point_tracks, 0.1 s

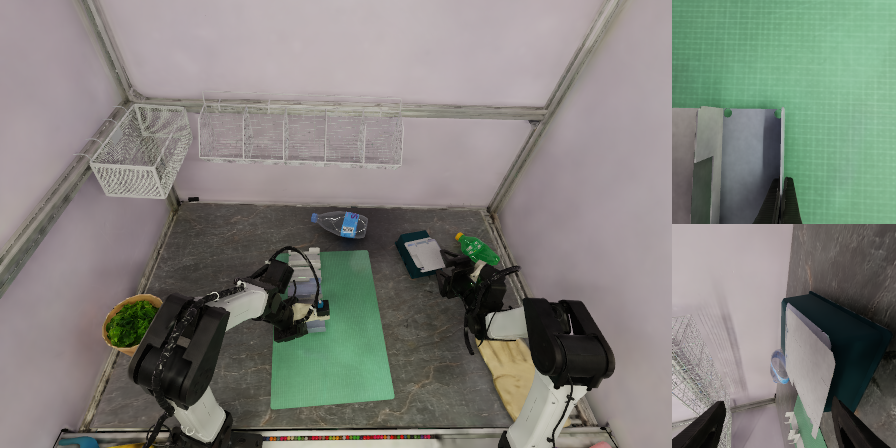R 309 114 972, -33 -53 78, 2 83 56, 77. L -86 280 881, 44 56 70, 11 74 -66, 1. Camera 881, 6 -66 -75
0: (468.6, 291.5, 0.878)
1: (444.8, 250.2, 0.944)
2: (439.6, 275.6, 0.999)
10: (277.8, 313.1, 0.796)
11: (303.5, 333.9, 0.874)
12: (303.1, 326.4, 0.888)

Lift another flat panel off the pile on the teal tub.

0: (469.0, 293.6, 0.879)
1: (445.9, 250.2, 0.942)
2: (440.1, 279.4, 1.005)
10: (277.8, 313.1, 0.796)
11: (303.5, 333.7, 0.874)
12: (303.1, 326.5, 0.887)
